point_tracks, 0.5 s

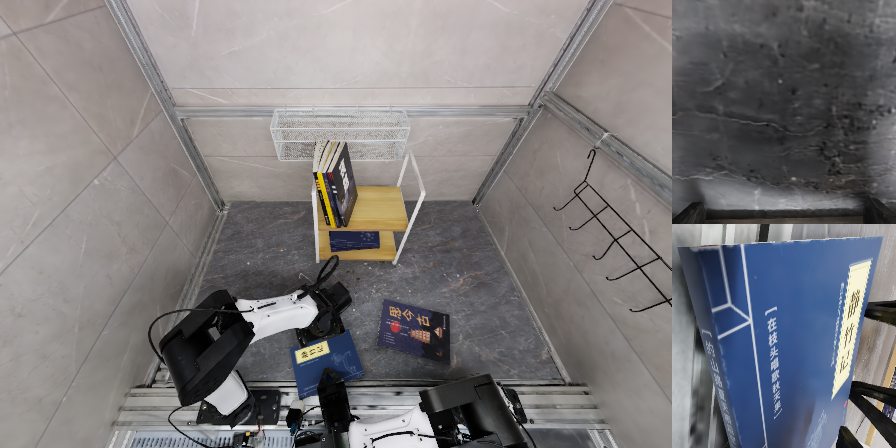R -20 419 665, -23 -23 95, -16 -95 -26, 43. L -46 333 745, 0 63 78, 95 -24 19, 85. Camera 801, 0 -65 -76
0: (339.2, 423.4, 0.551)
1: (330.5, 388.3, 0.673)
2: (326.7, 370.0, 0.657)
10: (318.6, 321.6, 0.651)
11: (337.2, 328.7, 0.755)
12: (303.6, 339.9, 0.735)

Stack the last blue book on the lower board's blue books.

0: (339.7, 424.0, 0.541)
1: (331.1, 388.1, 0.663)
2: (327.2, 369.3, 0.646)
10: (319.4, 322.9, 0.653)
11: (338.0, 331.1, 0.755)
12: (304.2, 341.2, 0.736)
